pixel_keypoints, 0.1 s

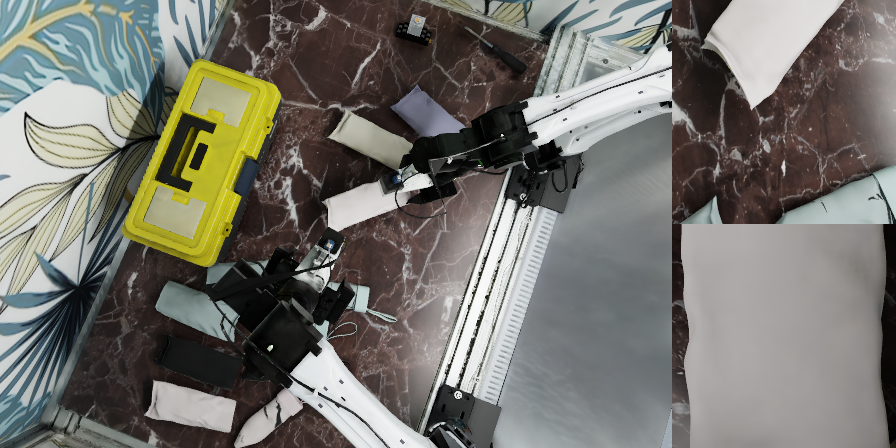R 139 -72 848, -47 27 84, -33 -94 12, 52. L -32 77 722, 24 -33 91, 87 50 -5, 93. Camera 909, 0 -11 -99

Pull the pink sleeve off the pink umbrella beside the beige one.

R604406478569464477560445471 L455622537512603522460539528
